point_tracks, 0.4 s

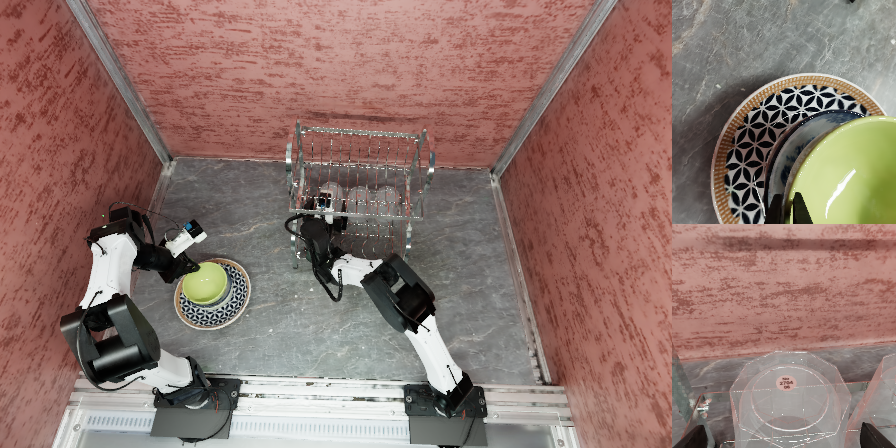R -22 -63 1040, 16 -80 58, 99 15 -6, 83. L -365 111 918, 44 29 85, 67 52 -53, 5. Camera 991, 3 -51 -86
0: (321.1, 236.1, 0.970)
1: (311.1, 199.8, 1.043)
2: (346.0, 204.9, 1.037)
10: (152.9, 257.3, 0.816)
11: (196.1, 270.0, 0.911)
12: (191.6, 264.2, 0.925)

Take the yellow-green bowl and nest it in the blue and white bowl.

0: (322.5, 231.0, 0.984)
1: (312.4, 196.2, 1.059)
2: (347.0, 200.7, 1.051)
10: (154.3, 258.4, 0.829)
11: (197.1, 270.2, 0.924)
12: (193.7, 265.8, 0.935)
